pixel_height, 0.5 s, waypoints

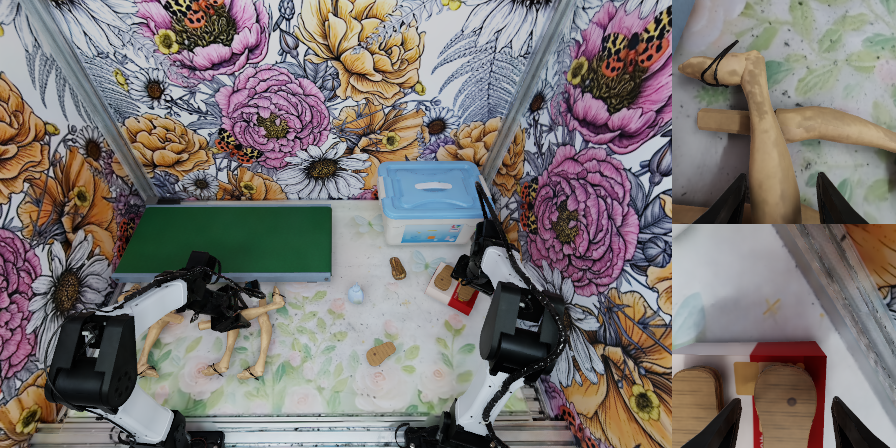R 380 833 492, 17 95 27, 84 0 -54, 64. L -246 847 395, 51 85 10, 28 -6 -96, 51. Camera 901, 0 76 65, 100 0 0

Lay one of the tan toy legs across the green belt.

R471281068500500500499 L245316051500499502499
